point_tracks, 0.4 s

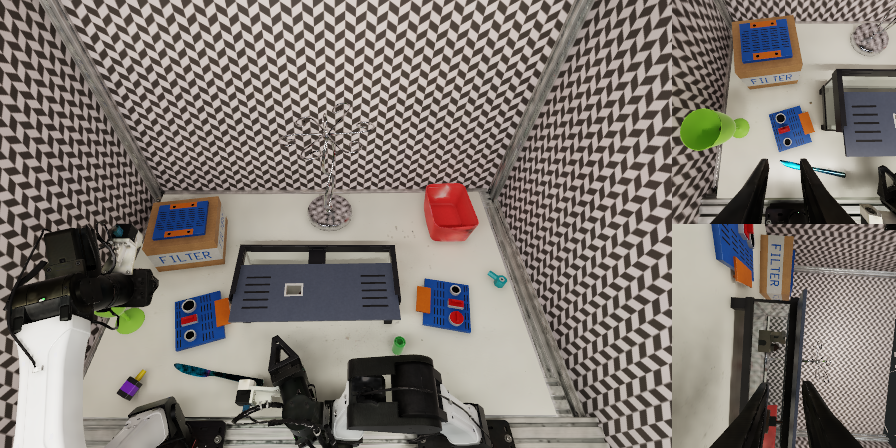R -126 270 784, -40 -69 61, -8 -63 -77, 35. L -383 120 709, 0 7 100, 100 -1 0, 30. Camera 889, -1 -63 -78
0: (297.3, 399.1, 0.712)
1: (281.6, 350.1, 0.806)
2: (276.5, 341.0, 0.763)
10: (106.4, 290.8, 0.590)
11: (157.6, 283.7, 0.709)
12: (132.7, 284.0, 0.709)

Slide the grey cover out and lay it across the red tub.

0: (296.8, 395.1, 0.703)
1: (282.3, 344.2, 0.795)
2: (279.7, 334.5, 0.752)
10: (106.5, 290.7, 0.590)
11: (157.7, 283.6, 0.709)
12: (132.7, 283.9, 0.709)
